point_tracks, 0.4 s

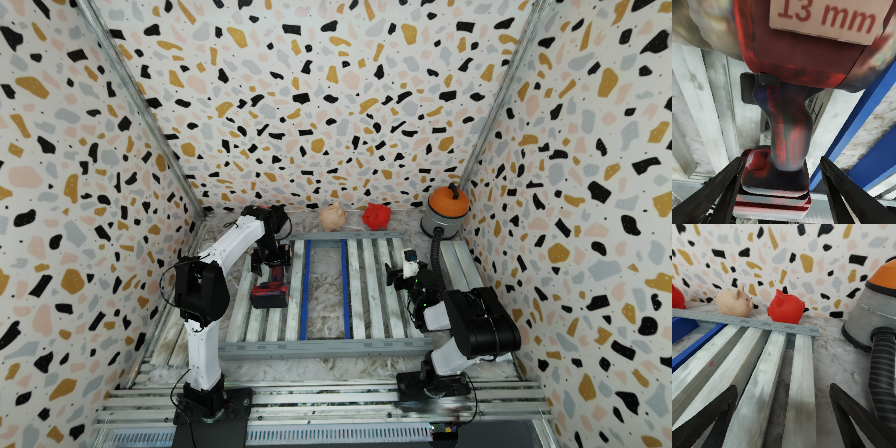R 225 138 932, -19 -53 83, 98 -18 11, 94. L -209 159 894, 0 73 68, 98 -13 14, 79. Camera 891, -1 -67 -74
0: (415.0, 288.5, 0.832)
1: (384.6, 266.7, 0.925)
2: (415.5, 260.2, 0.938)
10: (267.6, 247.2, 0.813)
11: (288.6, 269.0, 0.901)
12: (258.9, 273.6, 0.887)

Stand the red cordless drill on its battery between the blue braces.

10: (269.4, 252.9, 0.837)
11: (290.2, 271.9, 0.929)
12: (261.6, 277.0, 0.916)
